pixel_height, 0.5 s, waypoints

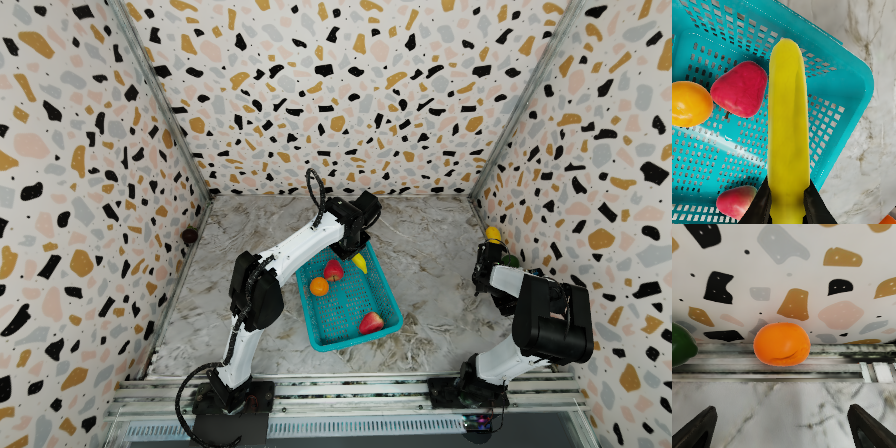R 562 790 382, 79 61 1, 2 -1 -100, 94. L 56 689 473, 11 96 27, 75 -26 61, 19. Camera 857, 1 76 64, 100 -2 0

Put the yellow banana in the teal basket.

R514296067 L354270058497491502495
